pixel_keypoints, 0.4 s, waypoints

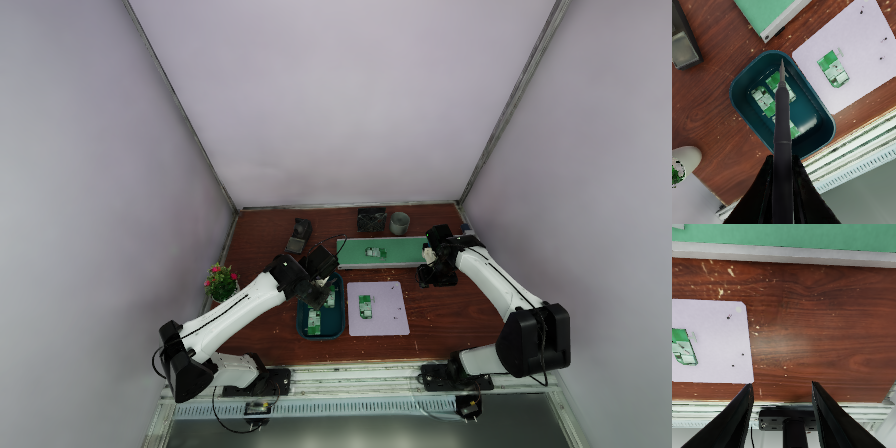R 321 203 819, 3 59 80, 100 -6 1, 55. L -61 213 734, 12 41 91, 81 49 -32, 16. Camera 898, -3 -64 -77

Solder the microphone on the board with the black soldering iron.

R614553497589580495614576497 L452588533470594537465588530
